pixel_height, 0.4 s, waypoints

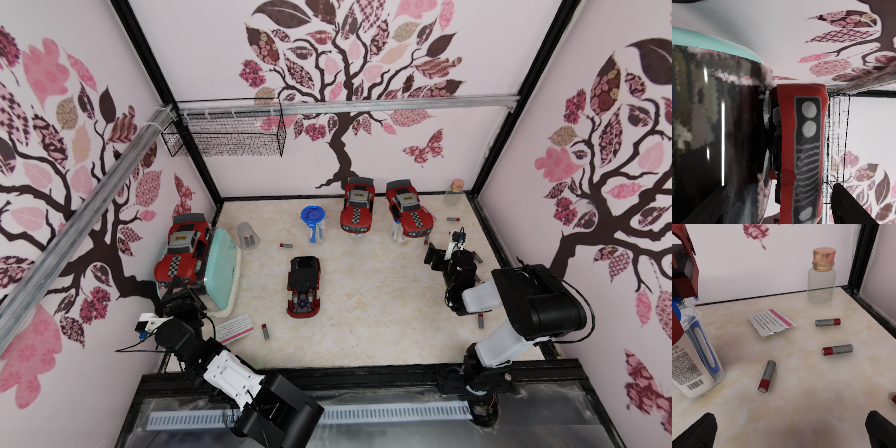R 348 753 535, 15 29 95, 99 4 -16, 92. L -431 655 350, -43 -1 90, -2 -100 -2, 66. Camera 860, -2 76 65, 100 3 0

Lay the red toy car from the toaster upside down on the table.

R445248107 L183286208501499502499
